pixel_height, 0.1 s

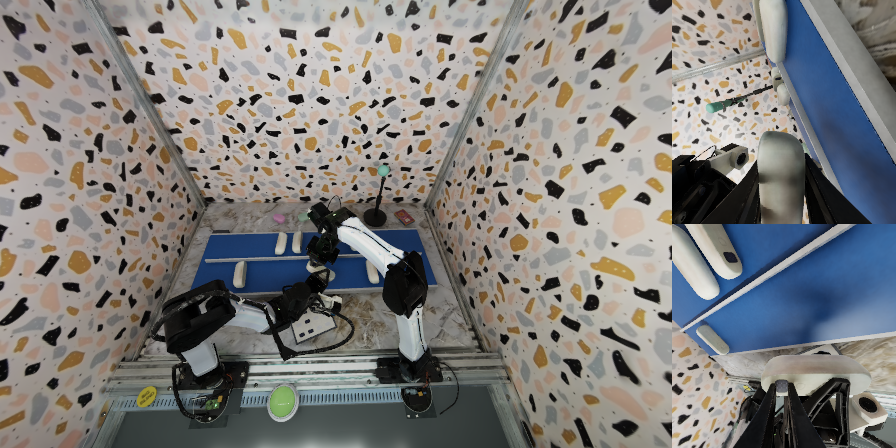R -53 712 439, -37 93 -6, 87 33 -36, 11. L -18 759 420, 50 25 83, -37 93 -6, 36. Camera 873, 2 75 66, 100 -3 0

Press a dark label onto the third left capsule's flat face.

R315263160500500500497 L325274117501501499483
